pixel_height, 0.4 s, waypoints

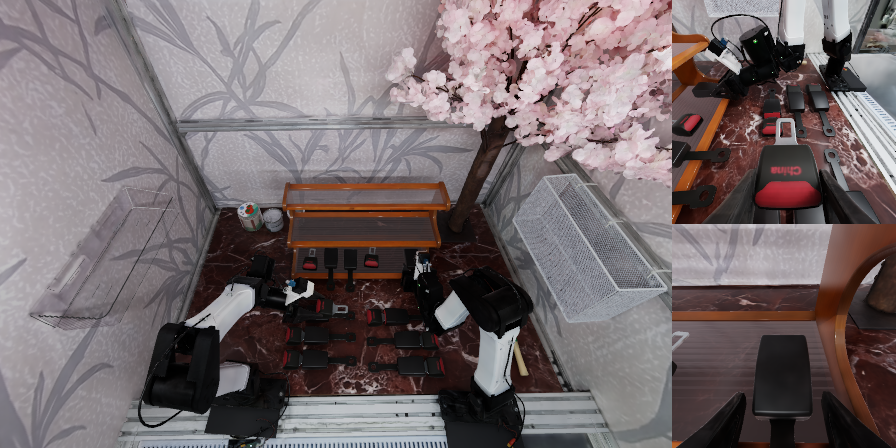R 260 867 513, 0 34 94, 100 0 0, 64. L -58 756 325, 95 32 -6, -6 -1 -100, 48. Camera 905, -1 77 63, 100 1 0

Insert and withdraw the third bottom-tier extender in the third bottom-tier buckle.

R414267038500500500436 L318306149500500500457
